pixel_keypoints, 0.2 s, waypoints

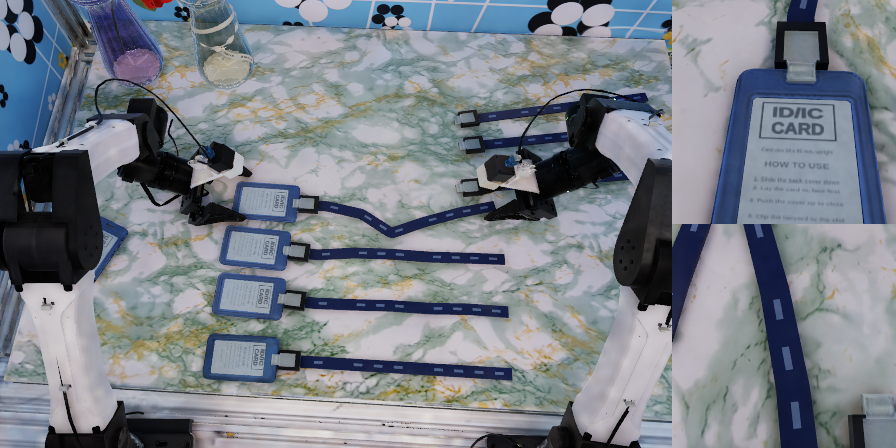R 249 -34 895, -69 33 64, -9 -92 38, 44. L -160 -50 934, 84 26 47, -6 92 -39, 80. Camera 852, -1 -39 -92

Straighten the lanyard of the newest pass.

R716435522653505519645450522 L336424500402499500409415501
